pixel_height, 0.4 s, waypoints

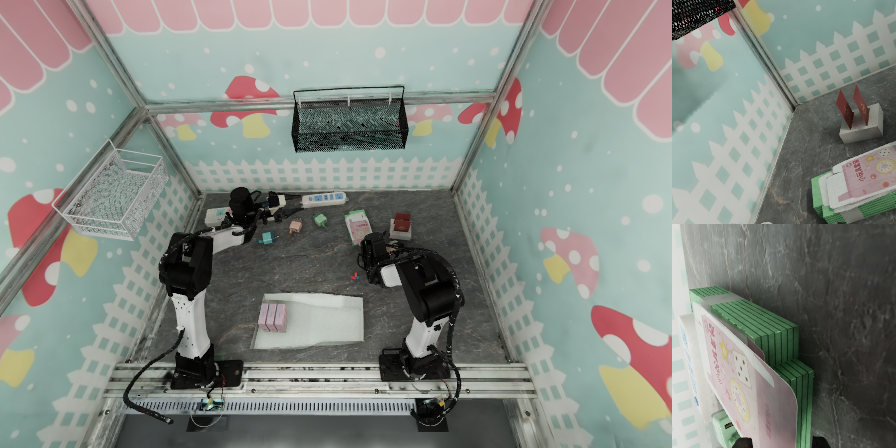R 93 879 563, -14 57 81, 11 82 -56, 25. L -144 709 625, 97 -1 25, 22 53 -82, 34. Camera 922, -2 80 60, 100 2 0

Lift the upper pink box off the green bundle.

R367244042501500500476 L299203213500499500499
